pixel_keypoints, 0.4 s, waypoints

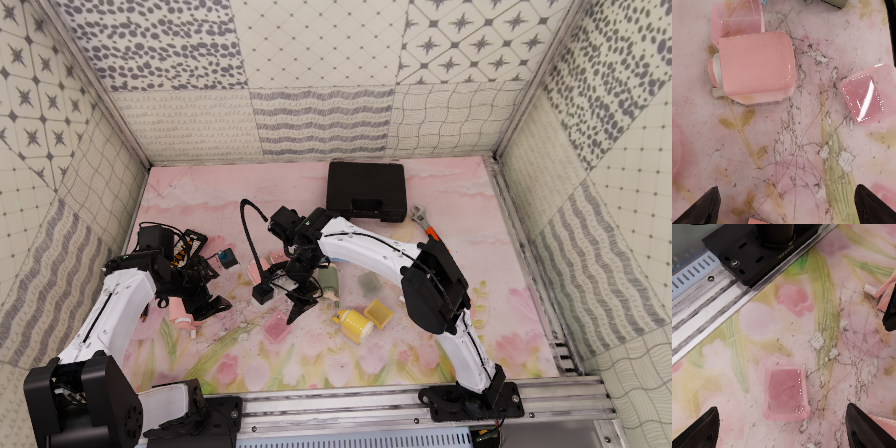R -128 184 807, -48 81 34, -73 -58 36, 80. L -267 154 839, 43 29 86, 48 73 -49, 84. Camera 906, 0 -55 -84

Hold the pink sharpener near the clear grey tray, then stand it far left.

R467565521459652512428606518 L343588500393630498378571502
